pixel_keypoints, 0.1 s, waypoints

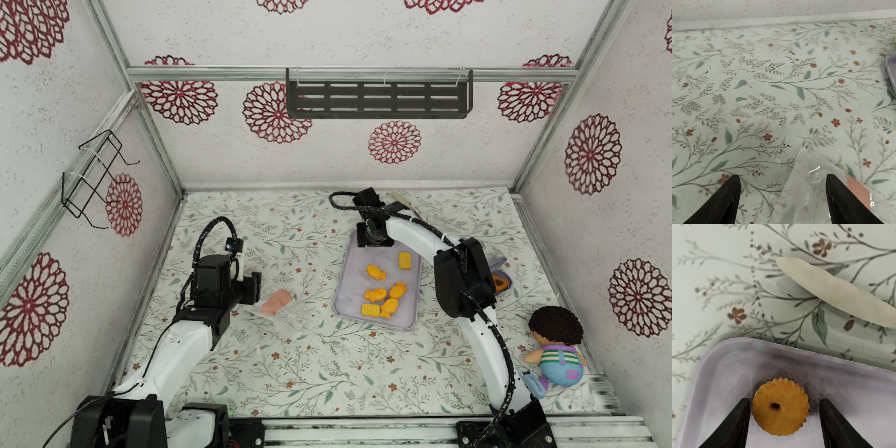R 110 46 1081, 0 23 97, 100 -1 0, 52. L -221 125 879, 10 -23 97, 99 9 -8, 62. Camera 877, 0 -65 -76

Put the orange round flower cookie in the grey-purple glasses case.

R540512506524524505545524506 L391607500426579500395573499
